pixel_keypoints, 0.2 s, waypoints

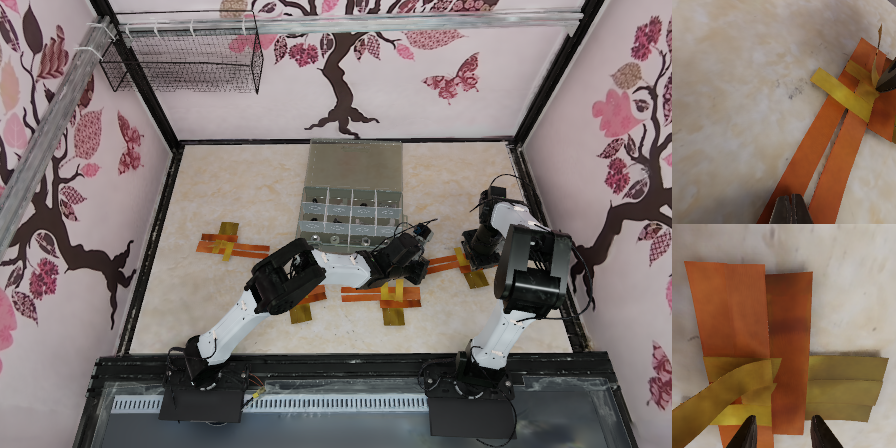R 368 103 1058, 1 55 84, 21 82 -54, 29. L 244 107 1082, 71 -1 70, 64 42 -64, 0. Camera 995, -2 -53 -85

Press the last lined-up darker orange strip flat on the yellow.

R653519487637548482640558496 L560565507588564509582559509
